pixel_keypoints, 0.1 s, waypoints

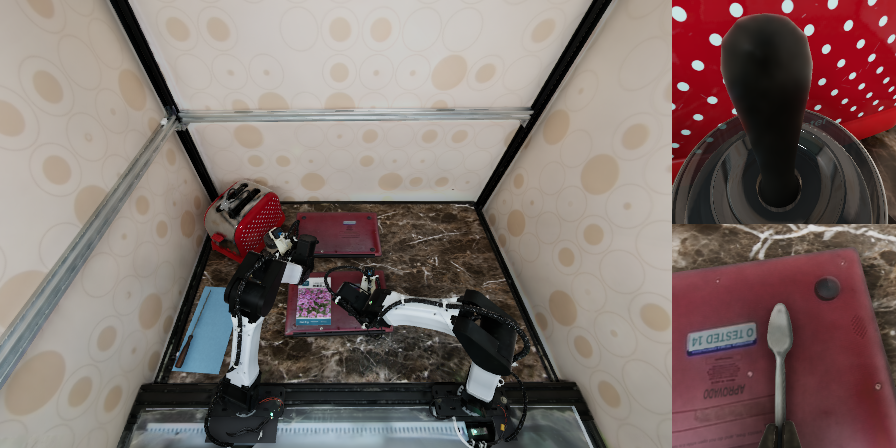R 94 249 903, 7 7 100, 99 10 -7, 5. L -224 81 1027, -69 -32 65, 69 -55 46, 84. Camera 907, 0 -63 -77

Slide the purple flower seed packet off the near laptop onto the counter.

R531630511527616509532618510 L462555488455522491429548486
